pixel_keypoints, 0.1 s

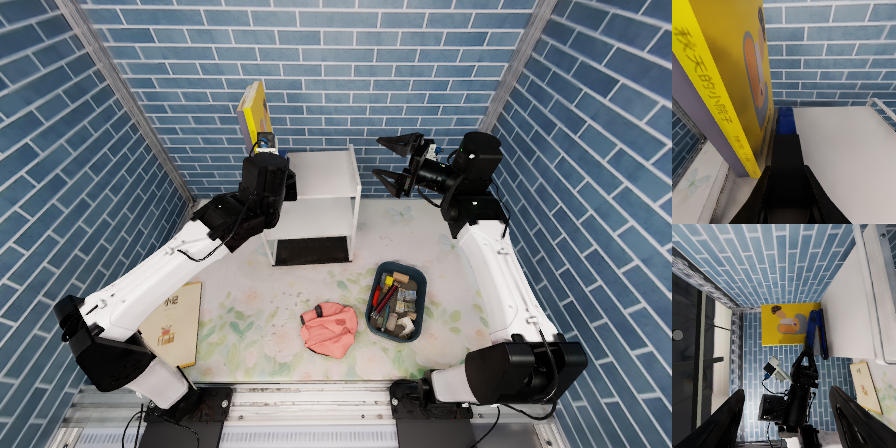R 97 -144 543, -86 -40 32, -2 66 76, 76. L -144 -127 612, -7 -57 82, 100 -3 6, 28. Camera 802, 1 -64 -77

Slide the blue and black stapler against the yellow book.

R598429500548370495541430504 L435457494446421492438422495
